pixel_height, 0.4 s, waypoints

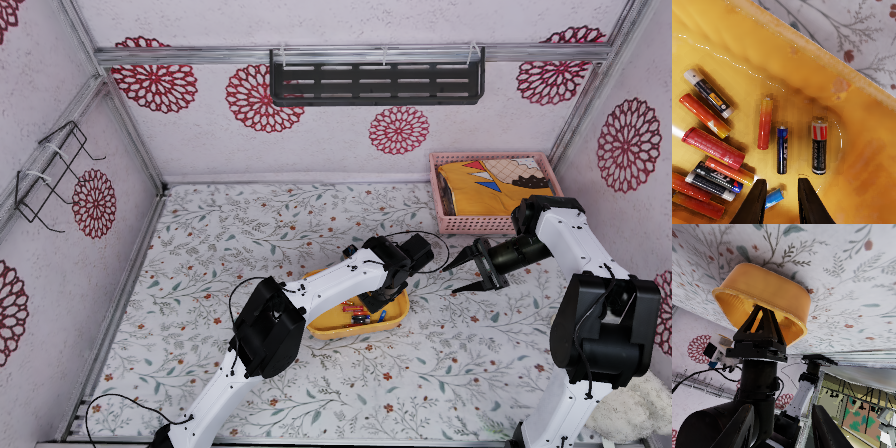R 222 709 426, -78 62 -4, 32 34 -88, 40. L 73 833 457, -5 96 29, 79 -14 59, 22. Camera 882, -2 78 63, 100 3 0

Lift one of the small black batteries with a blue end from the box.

R454279174500500500499 L378301021499501500499
